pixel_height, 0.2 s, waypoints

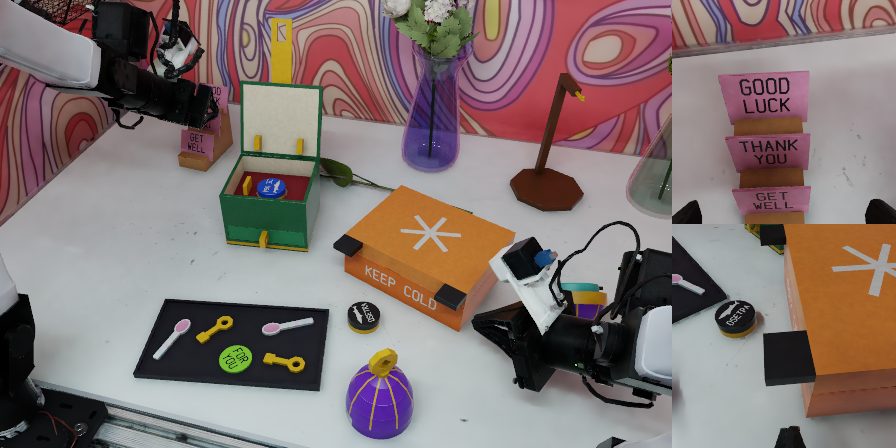R 172 510 433, -67 43 61, 68 1 73, 0. L -241 444 840, 27 60 75, 93 3 -36, 81. Camera 566, 0 64 77, 100 0 0

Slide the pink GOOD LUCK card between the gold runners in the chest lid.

R482322061502498501500 L193094131507499495501
